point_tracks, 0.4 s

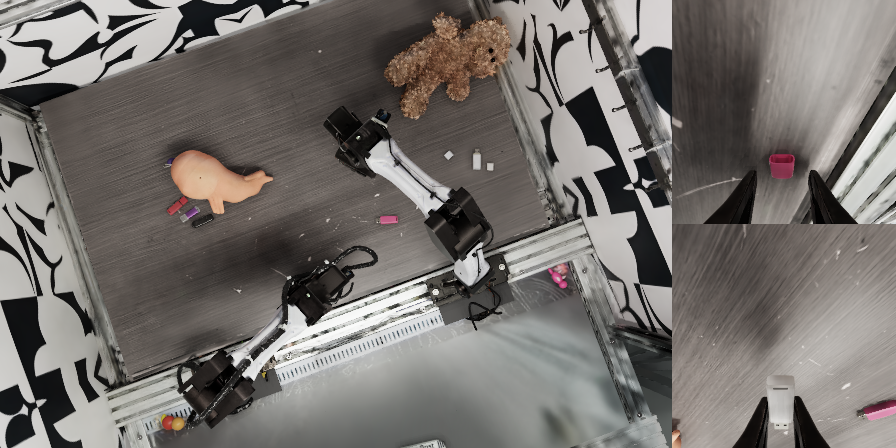R 52 -149 1333, -3 5 100, 87 49 1, 17. L -61 174 1361, 0 5 100, 55 83 -4, 41. Camera 1389, 0 -5 -100
0: (362.0, 152.6, 1.213)
1: (351.2, 157.6, 1.333)
2: (364.8, 165.2, 1.333)
10: (308.6, 299.9, 1.241)
11: (317.8, 306.3, 1.360)
12: (304.1, 285.3, 1.362)

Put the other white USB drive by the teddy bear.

0: (403.7, 163.6, 1.184)
1: (394.8, 172.9, 1.305)
2: (405.9, 179.0, 1.301)
10: (309.9, 298.4, 1.251)
11: (319.0, 305.1, 1.369)
12: (305.1, 284.0, 1.372)
